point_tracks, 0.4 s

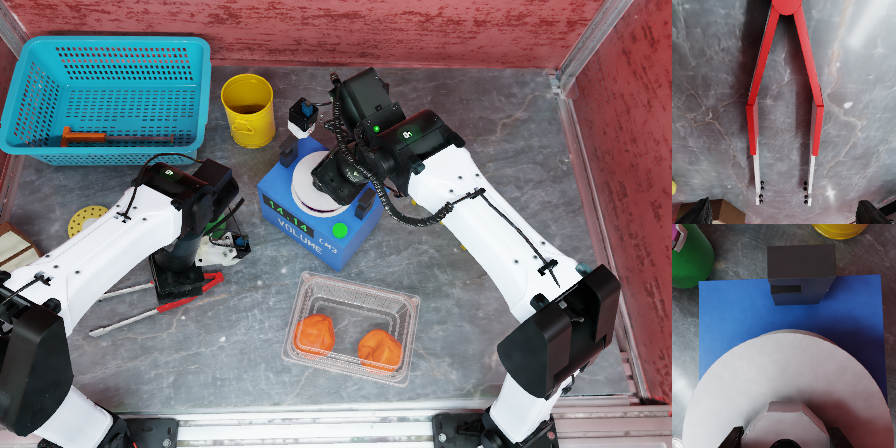R -13 -76 754, -43 7 90, 60 -72 35, 36. L -268 85 779, -38 47 80, 34 87 -35, 67. Camera 851, 6 -39 -92
0: (365.6, 160.6, 0.646)
1: (316.6, 187.6, 0.744)
2: (338.6, 162.9, 0.764)
10: (177.4, 245.1, 0.683)
11: (175.0, 302.5, 0.764)
12: (163.1, 253.0, 0.794)

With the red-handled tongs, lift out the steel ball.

0: (365.6, 155.8, 0.638)
1: (316.2, 180.8, 0.737)
2: (336.0, 158.7, 0.754)
10: (177.5, 245.1, 0.683)
11: (175.2, 302.7, 0.764)
12: (163.2, 252.7, 0.795)
